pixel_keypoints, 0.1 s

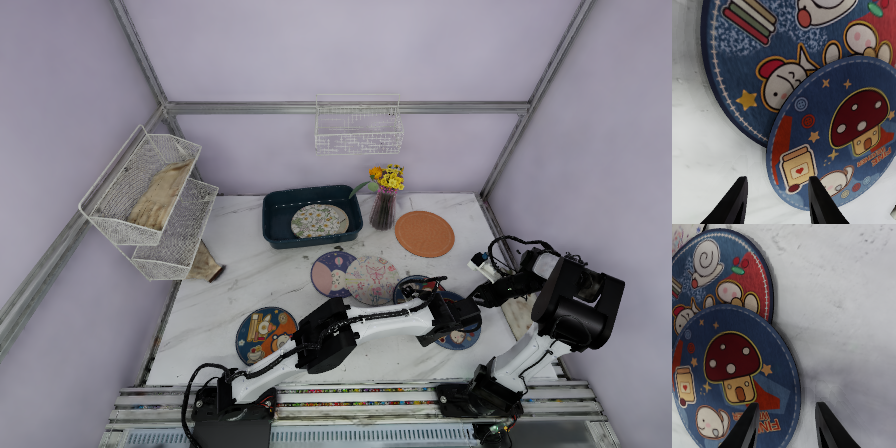R 418 220 900, -50 42 75, 77 -18 62, 39. L 262 290 838, 19 37 91, 84 -53 4, 39. Camera 877, 0 -64 -77

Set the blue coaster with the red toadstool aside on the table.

R675593500634613503641605497 L598650498601646497586660498
